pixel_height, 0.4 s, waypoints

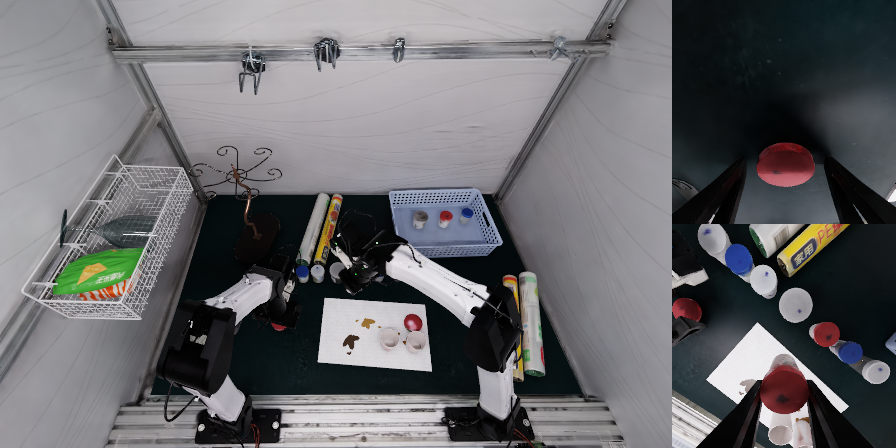R 44 767 405, -18 96 23, 78 0 62, 42. L -171 892 344, 0 100 0, 97 0 -26, 81. Camera 905, -1 78 62, 100 1 0

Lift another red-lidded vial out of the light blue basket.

R334299100498490499490 L281320013500500500501
